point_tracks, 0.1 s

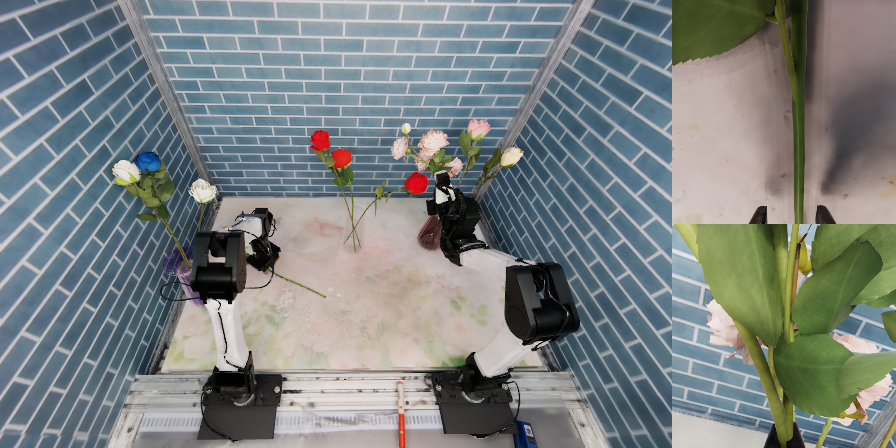R 324 -123 872, -1 -79 61, 95 -21 -25, 3. L -243 158 983, -1 66 75, 57 -61 54, 26. Camera 876, 1 -65 -76
0: (448.3, 214.3, 0.798)
1: (434.6, 186.0, 0.874)
2: (442.1, 184.2, 0.869)
10: (261.6, 248.5, 0.893)
11: (272.5, 263.9, 0.996)
12: (263.4, 272.9, 0.971)

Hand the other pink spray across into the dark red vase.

0: (445.5, 220.9, 0.815)
1: (433.5, 192.1, 0.889)
2: (439.9, 190.6, 0.884)
10: (261.9, 249.0, 0.898)
11: (272.9, 263.7, 1.001)
12: (264.0, 272.7, 0.977)
